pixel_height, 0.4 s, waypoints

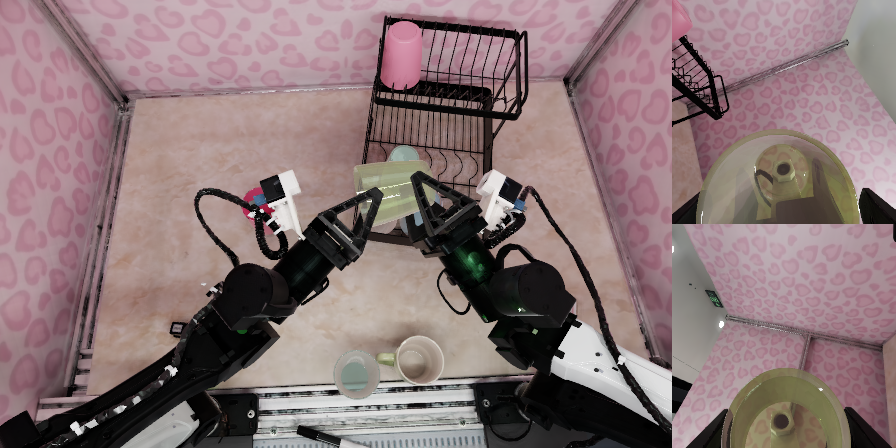R 101 490 252, -57 -25 78, -5 96 27, 70. L 39 489 233, 69 -24 68, 5 -92 -38, 90. Camera 860, -1 93 38, 100 1 0

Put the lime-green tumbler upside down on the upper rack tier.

R420177372502504486459 L333224337502495511501
